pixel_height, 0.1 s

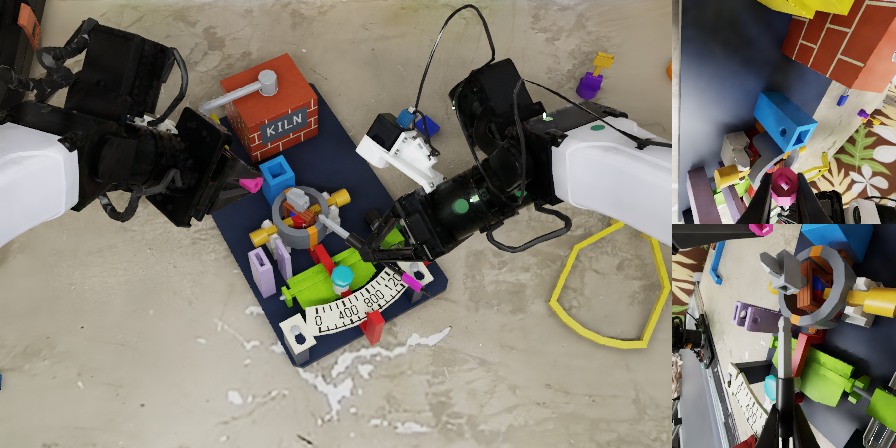R 52 622 292, -76 63 -16, 45 69 56, 11. L -84 612 368, 59 76 29, 45 -60 66, 17. Camera 709, 2 89 46, 100 -2 0

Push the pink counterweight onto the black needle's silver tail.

R374250087500500500489 L254165111512503495483
